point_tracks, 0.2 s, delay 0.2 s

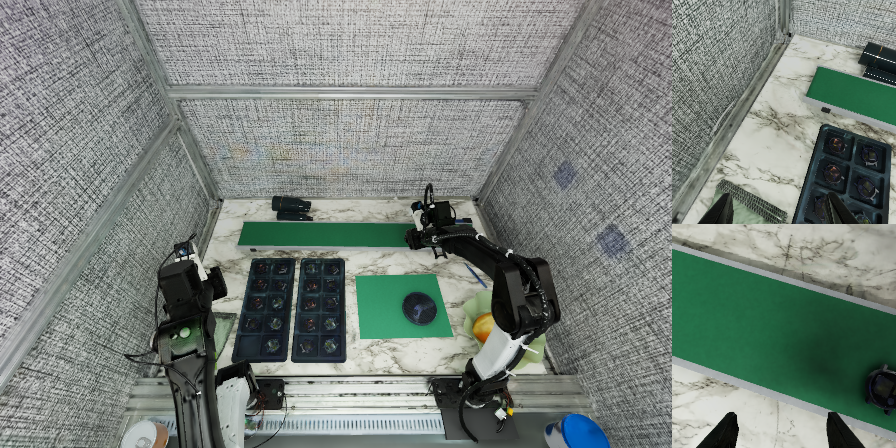R 272 45 974, -19 5 98, 96 -22 20, 52. L -330 128 696, -33 -25 91, 92 -29 25, 52. Camera 885, 1 -64 -77
0: (432.1, 236.6, 0.856)
1: (404.6, 239.4, 0.967)
2: (423.2, 234.6, 0.981)
10: (197.8, 298.8, 0.587)
11: (218.7, 270.4, 0.705)
12: (188.6, 280.0, 0.687)

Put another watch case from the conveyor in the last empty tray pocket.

0: (450.7, 228.8, 0.889)
1: (425.6, 231.8, 1.007)
2: (445.1, 230.7, 1.011)
10: (197.9, 298.8, 0.587)
11: (218.8, 270.3, 0.705)
12: (188.6, 280.0, 0.687)
